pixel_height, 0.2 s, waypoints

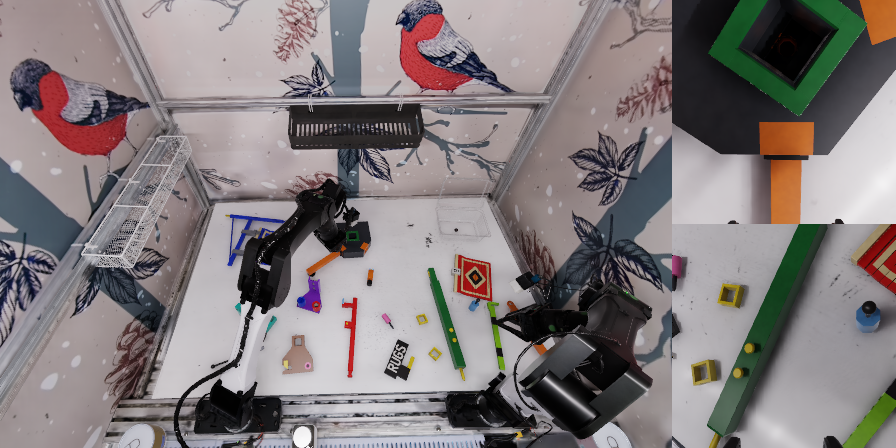R 416 729 304, -52 76 38, 82 33 47, 34. L -13 798 587, 18 97 17, 62 2 -78, 35. Camera 876, -1 76 65, 100 1 0

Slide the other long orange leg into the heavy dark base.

R520325128498509488501 L334245076500500500501
